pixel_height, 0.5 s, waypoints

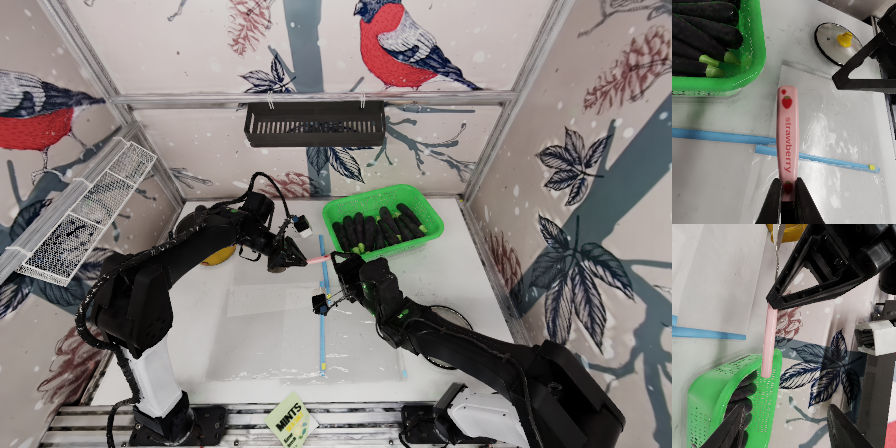R 0 603 373, -53 33 78, -23 -94 24, 55. L -98 640 406, 75 66 -7, 17 -29 -94, 12. Camera 795, -1 77 64, 100 1 0

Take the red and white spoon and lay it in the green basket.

R338263196502500501500 L305258171503503495493
